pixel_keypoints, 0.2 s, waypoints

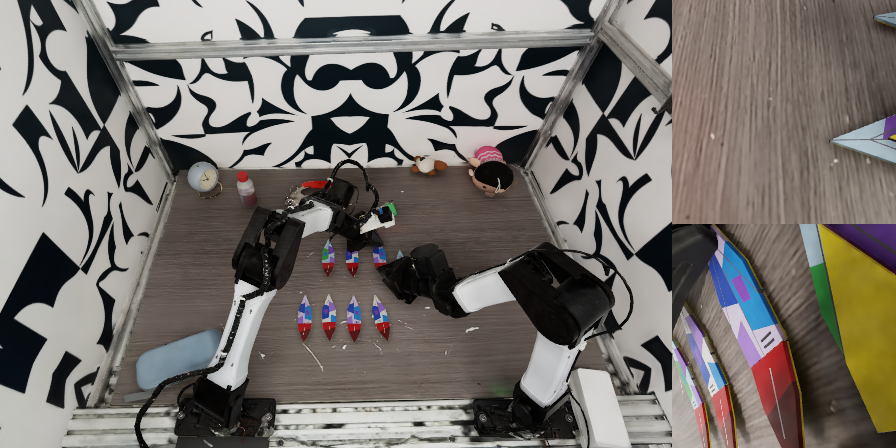R 125 130 973, -57 -5 82, 46 81 37, 34. L 116 51 1043, 77 38 51, 1 80 -60, 2. Camera 882, -1 -60 -80

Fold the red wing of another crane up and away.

R578585505539559504549586506 L507506502539534505540528500
